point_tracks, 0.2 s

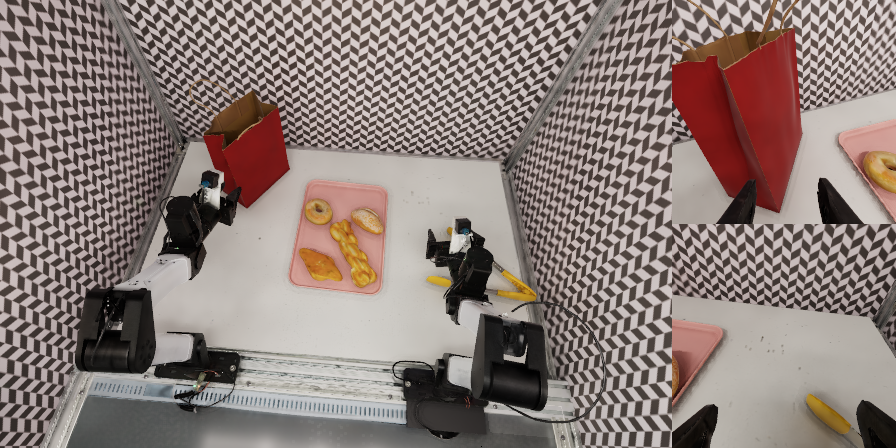R 300 23 966, -2 -69 72, 100 -7 -4, 94. L -276 -92 944, 31 -70 64, 94 34 -9, 40. Camera 975, 1 -51 -86
0: (460.9, 267.7, 0.879)
1: (427.2, 234.1, 0.968)
2: (470.3, 231.1, 0.964)
10: (204.8, 220.7, 0.868)
11: (240.5, 192.3, 0.942)
12: (219.4, 184.7, 0.947)

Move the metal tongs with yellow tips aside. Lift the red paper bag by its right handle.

0: (467.6, 266.5, 0.872)
1: (430.1, 239.2, 0.971)
2: (472.5, 231.9, 0.966)
10: (202.7, 204.0, 0.841)
11: (242.6, 181.8, 0.921)
12: (222.4, 171.8, 0.927)
